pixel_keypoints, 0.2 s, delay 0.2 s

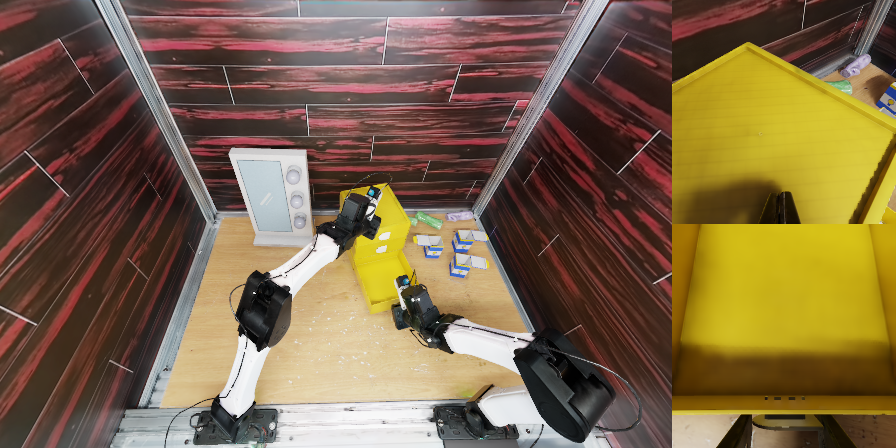R 203 266 879, -18 3 98, 96 -19 18, 37. L 118 -21 884, 49 -23 84, 82 43 -37, 0. Camera 882, 1 -66 -75

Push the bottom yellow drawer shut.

R578638515555621514567615512 L520507511538497512533493512
